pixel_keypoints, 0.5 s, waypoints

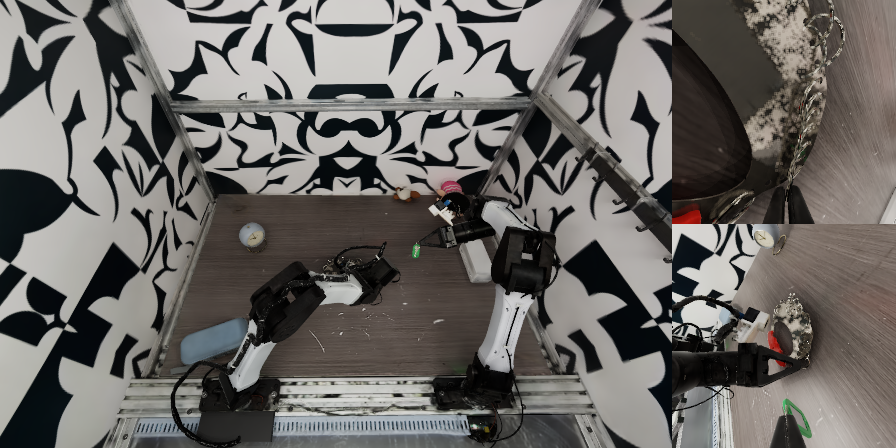R 279 57 896, -92 26 30, 32 3 95, 1. L 131 189 955, 26 4 97, 50 -86 -9, 1. Camera 885, 1 -62 -78

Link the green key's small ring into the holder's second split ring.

R627513500588527505588527495 L531578439537569446535573446
